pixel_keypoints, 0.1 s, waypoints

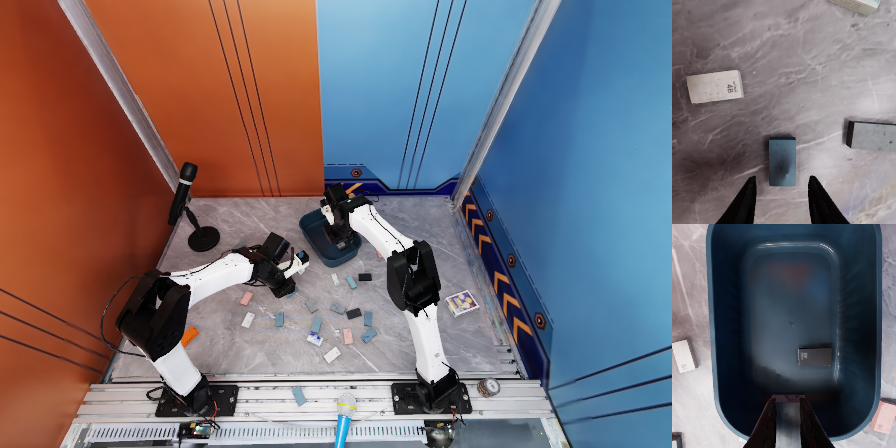R 3 45 955, -17 35 92, 86 -40 31, 18. L -154 201 913, 27 45 85, 61 60 -51, 38. Camera 874, -1 -64 -76

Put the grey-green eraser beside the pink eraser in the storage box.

R508505510497526508505521506 L436576496457604493447582499
